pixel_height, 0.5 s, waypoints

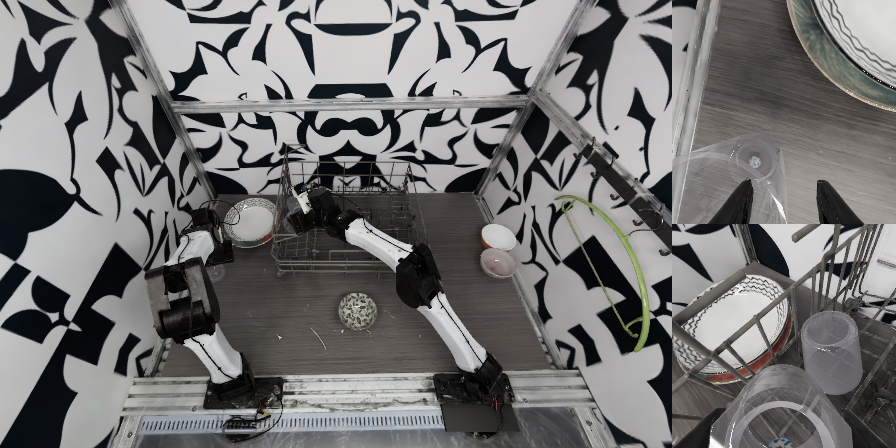R -129 740 636, -63 52 57, 72 12 68, 68. L -385 808 502, -18 93 31, 96 9 27, 41. Camera 888, 0 78 63, 100 0 0

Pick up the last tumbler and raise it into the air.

R299219135498500493460 L222260071501500500471
